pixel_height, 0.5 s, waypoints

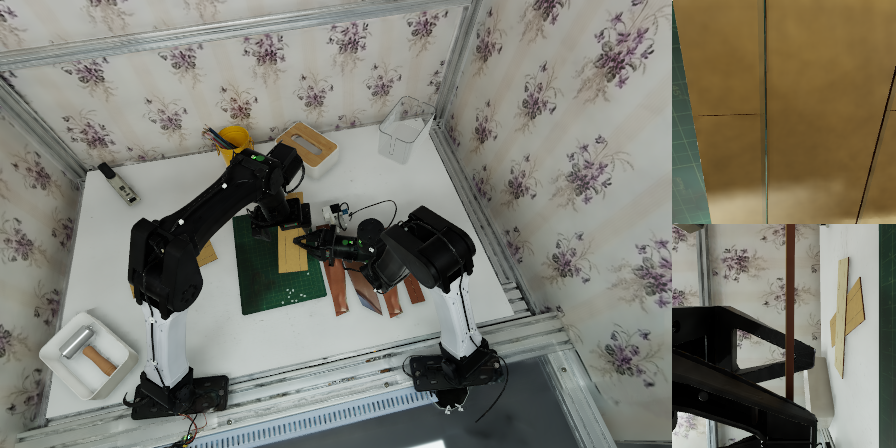R -99 763 397, -99 3 15, 2 100 -2, 2. L -128 763 423, 13 99 -3, 98 -12 13, 88. Camera 877, -1 86 51, 100 1 0

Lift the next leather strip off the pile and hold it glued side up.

R303235125501502501498 L289223136521492438501
